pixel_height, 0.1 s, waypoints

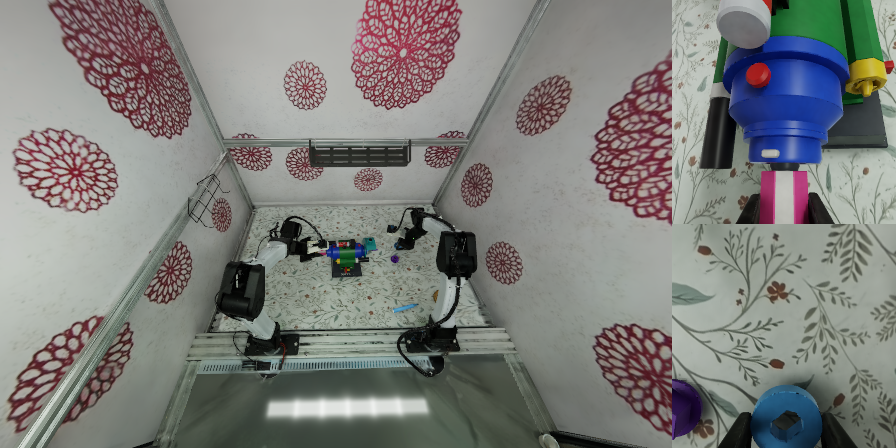R 328 847 576, -31 94 14, 37 -2 93, 39. L -74 767 482, 69 68 27, 7 31 -95, 26. Camera 878, 0 76 65, 100 0 0

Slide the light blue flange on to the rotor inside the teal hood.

R399246030499500500461 L320252111500500500474
